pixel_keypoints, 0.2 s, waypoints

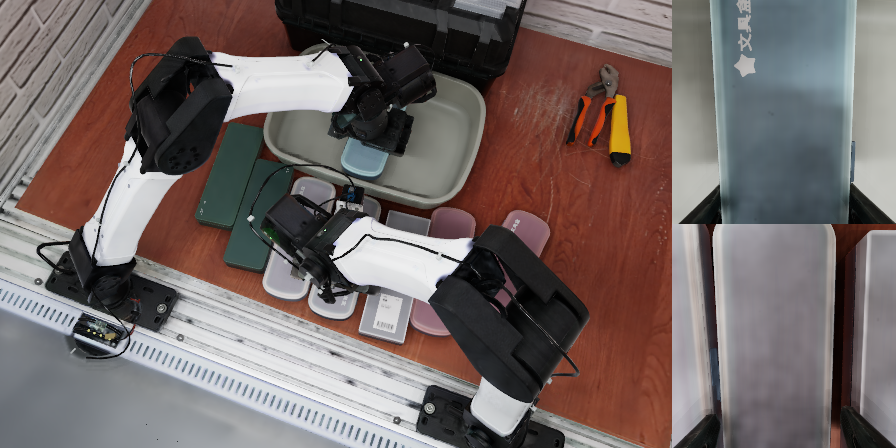R 11 65 922, 10 10 99, 97 21 -11, 79. L 64 -153 1003, 12 9 99, 94 32 -14, 74. Camera 898, 0 -41 -91

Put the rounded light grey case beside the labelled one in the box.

R499562511479556510536574510 L529350521557390519513369518
